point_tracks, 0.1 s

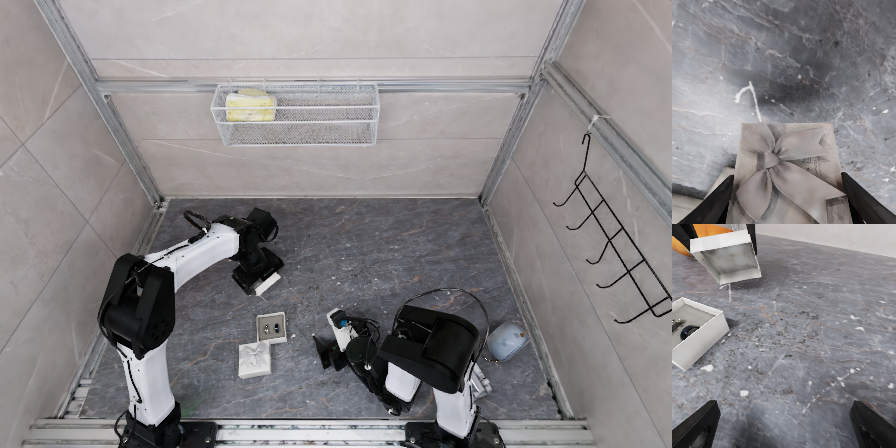R -10 272 881, -53 -33 78, 82 -43 38, 94. L -192 156 928, 9 59 80, 72 -60 36, 73. Camera 880, 0 -65 -76
0: (359.6, 360.1, 0.787)
1: (313.4, 342.8, 0.859)
2: (350.0, 318.3, 0.902)
10: (251.9, 259.2, 0.831)
11: (278.1, 270.6, 0.944)
12: (251.0, 293.4, 0.911)

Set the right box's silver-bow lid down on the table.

0: (359.5, 360.2, 0.787)
1: (313.2, 342.9, 0.859)
2: (350.1, 318.3, 0.902)
10: (252.5, 262.9, 0.835)
11: (273.4, 266.2, 0.957)
12: (245.3, 285.6, 0.931)
